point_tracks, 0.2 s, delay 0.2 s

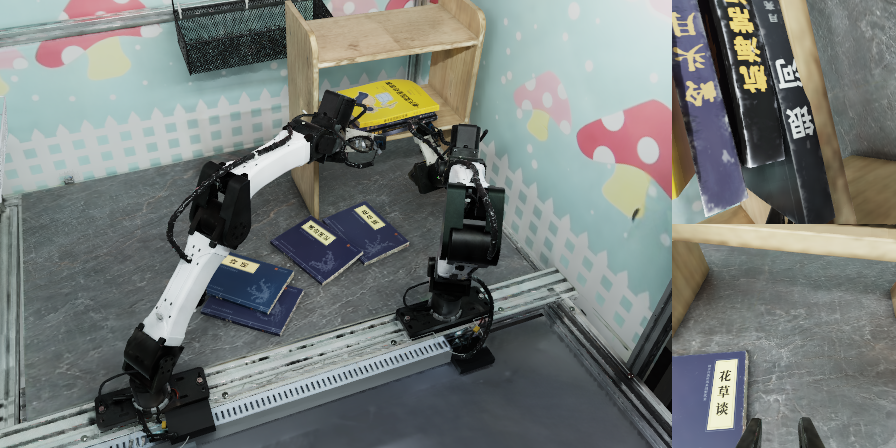R 188 -117 1441, -42 -8 90, 87 -30 38, 20. L 4 -203 1444, 13 -19 97, -9 98 20, 0. Camera 1018, 1 -75 -66
0: (447.2, 173.9, 1.332)
1: (409.9, 176.0, 1.433)
2: (424.2, 171.3, 1.449)
10: (331.0, 139.7, 1.327)
11: (337.5, 141.2, 1.446)
12: (338.3, 132.6, 1.442)

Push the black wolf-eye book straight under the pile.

10: (332.9, 143.5, 1.336)
11: (339.5, 146.7, 1.455)
12: (340.5, 138.0, 1.452)
